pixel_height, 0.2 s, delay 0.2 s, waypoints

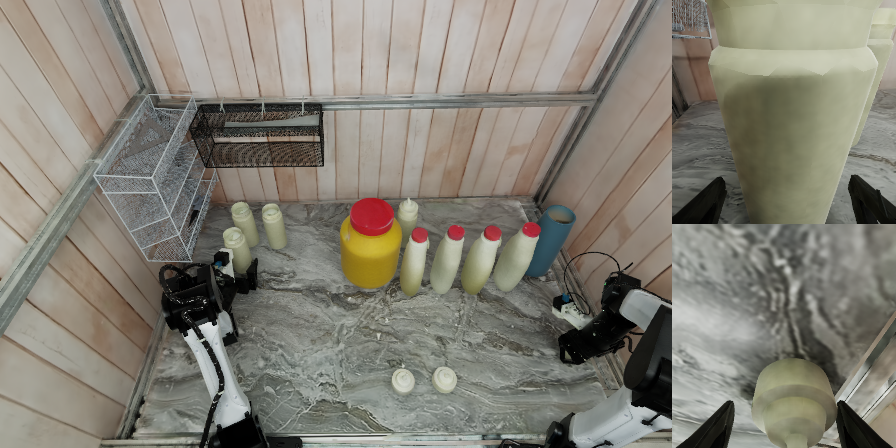R 552 889 350, 0 100 -1, 95 1 31, 74. L -304 870 626, 18 6 98, 98 -1 -18, 90. Camera 911, -2 75 66, 100 3 0

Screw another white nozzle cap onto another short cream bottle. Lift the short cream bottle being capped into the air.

R578352022501499499499 L239257050503499501501
